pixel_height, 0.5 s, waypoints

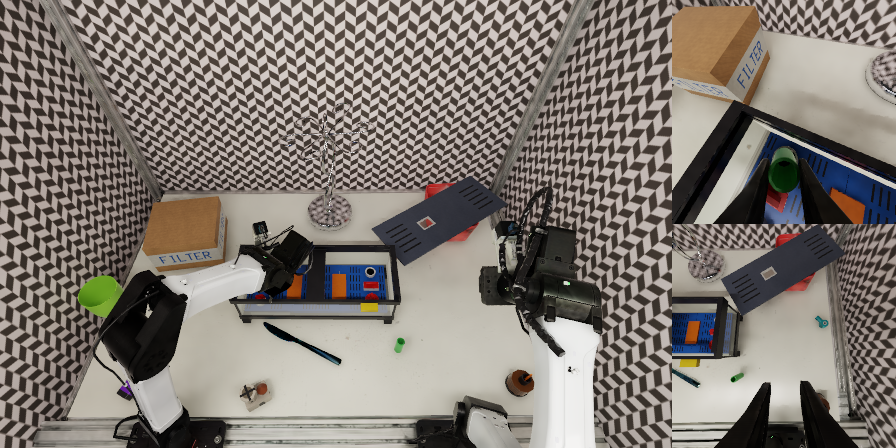R 305 619 356, 0 81 58, 100 0 0, 31. L -191 779 503, -38 68 63, 90 11 41, 27. Camera 889, 0 78 63, 100 1 0

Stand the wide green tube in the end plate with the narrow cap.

R491281269500500500501 L265264110499500498493
